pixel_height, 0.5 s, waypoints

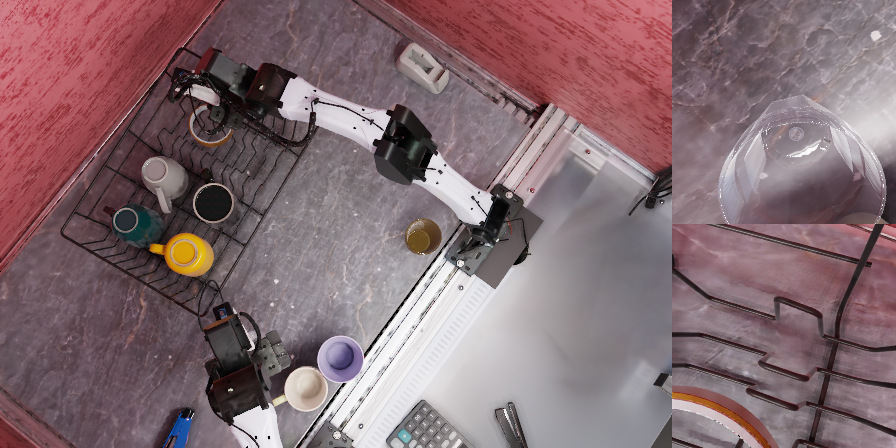R -238 1227 424, -54 83 14, 24 0 97, 9. L -157 1212 -64, -9 99 15, 91 2 42, 94. Camera 1352, 0 99 15, 100 0 0

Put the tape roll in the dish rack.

R205107115502506508491 L254359139501504497501
